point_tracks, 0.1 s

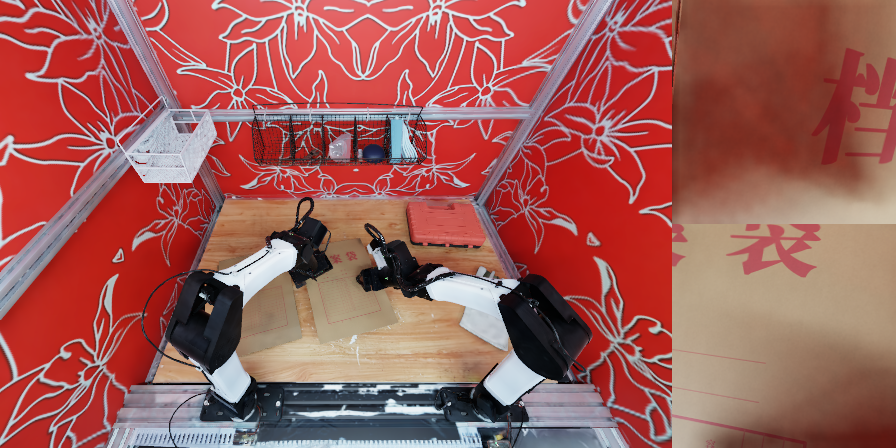R 108 170 814, -47 17 87, 86 -13 49, 76. L -67 161 796, 15 45 88, 86 -49 11, 77. Camera 787, -1 -65 -76
0: (393.7, 276.4, 0.709)
1: (357.1, 279.5, 0.790)
2: (380.6, 272.8, 0.837)
10: (305.3, 262.5, 0.690)
11: (328.1, 266.6, 0.801)
12: (301.5, 282.2, 0.791)

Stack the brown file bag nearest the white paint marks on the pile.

0: (375.3, 270.7, 0.687)
1: (337.0, 269.7, 0.761)
2: (361.5, 263.4, 0.813)
10: (293.2, 259.6, 0.675)
11: (323.0, 262.1, 0.778)
12: (296.6, 277.1, 0.783)
